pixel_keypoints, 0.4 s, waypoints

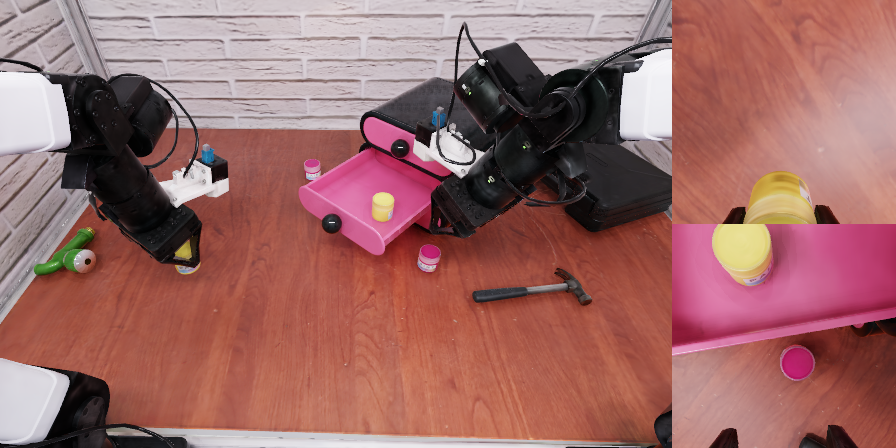R 156 -6 547, -25 42 87, 80 -41 43, 43. L -210 39 547, 14 58 80, 79 42 -44, 33. Camera 502, -1 -73 -68

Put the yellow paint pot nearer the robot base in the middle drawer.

R667424500596509498630479502 L417323539453436536431421526
